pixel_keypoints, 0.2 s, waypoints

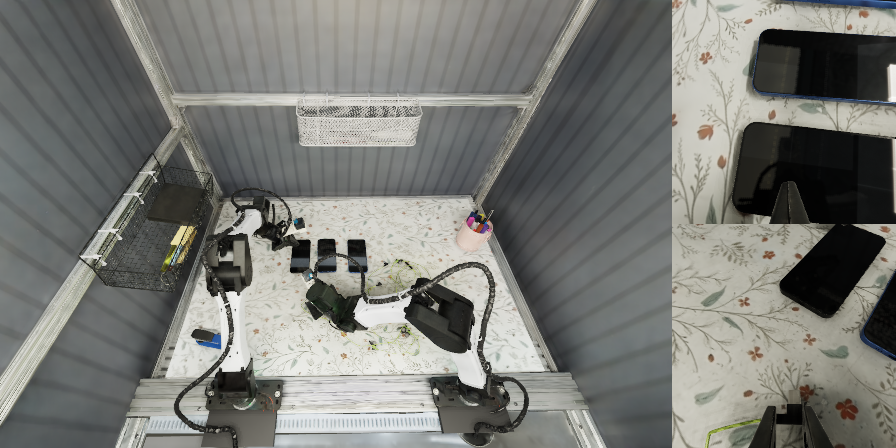R -76 232 912, -46 -7 88, 79 -49 37, 18. L -153 74 1035, 64 40 66, 13 79 -60, 0. Camera 894, -1 -63 -77

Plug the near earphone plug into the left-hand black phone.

R480623494470601508476598498 L436519523461540519461534519
